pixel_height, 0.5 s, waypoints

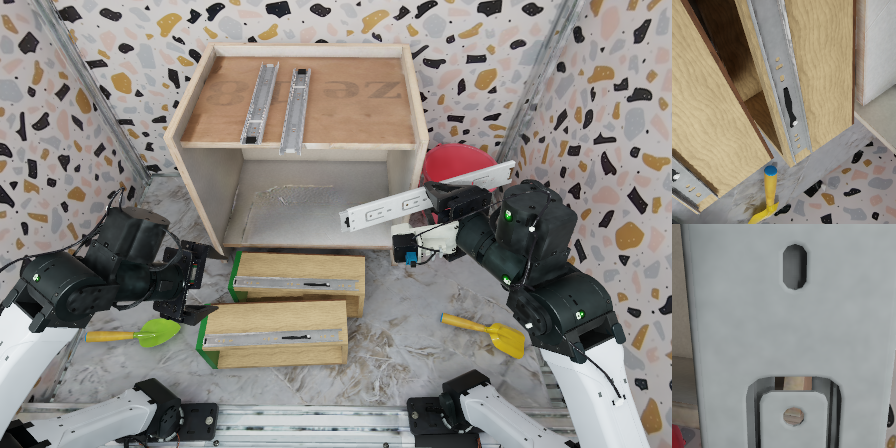R 148 433 390, -42 26 87, -11 -97 23, 39. L -214 571 320, 47 78 42, 18 -55 82, 83. Camera 878, 0 79 62, 100 0 0

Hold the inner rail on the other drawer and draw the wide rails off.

R394123561553471526461 L226231410552512487501
